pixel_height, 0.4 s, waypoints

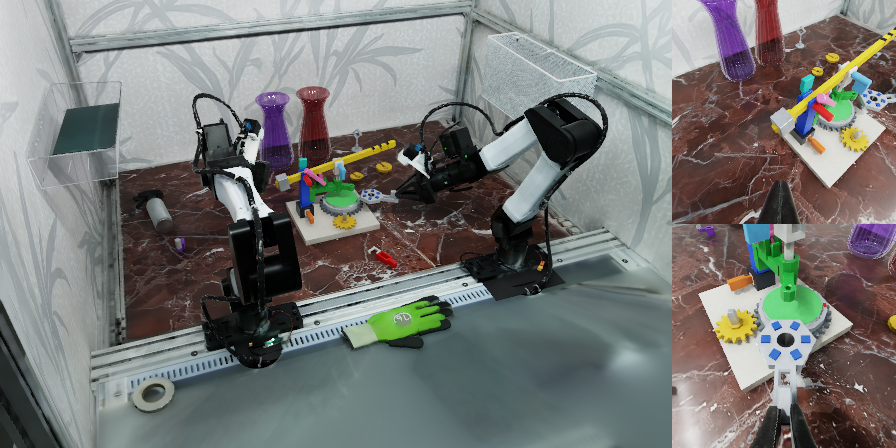R 163 775 1175, -85 49 18, 21 0 98, 8. L -172 643 1054, 28 47 84, 95 0 -32, 0. Camera 861, 0 60 80, 100 0 0

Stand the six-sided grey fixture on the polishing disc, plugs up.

R396192085500500500492 L260173217500500500500
